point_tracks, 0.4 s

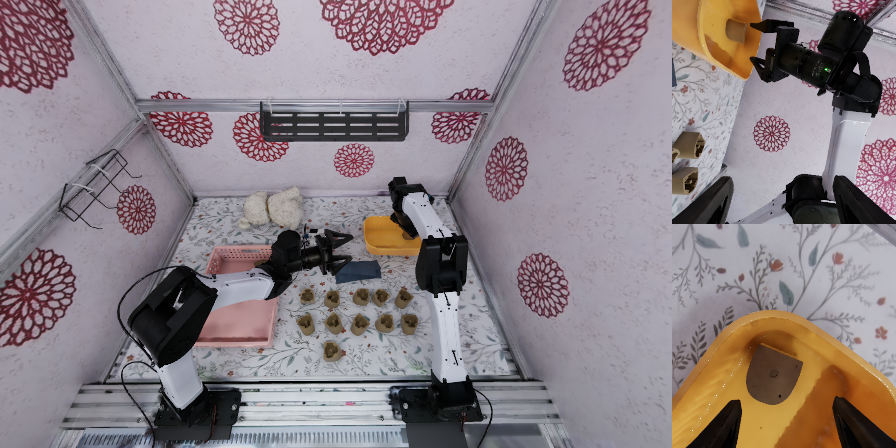R 275 17 930, 38 40 83, 56 61 -56, 65. L 35 71 730, 93 -20 30, 1 -83 -56, 71. Camera 799, 0 -64 -77
0: (405.2, 214.4, 0.831)
1: (402.1, 221.5, 0.954)
2: (418.9, 235.8, 0.906)
10: (308.1, 258.3, 0.695)
11: (348.5, 236.0, 0.705)
12: (347.5, 260.2, 0.756)

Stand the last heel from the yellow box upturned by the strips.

0: (404.7, 214.2, 0.836)
1: (402.7, 219.5, 0.960)
2: (419.2, 234.1, 0.913)
10: (308.1, 258.2, 0.694)
11: (348.5, 235.8, 0.704)
12: (347.5, 260.2, 0.756)
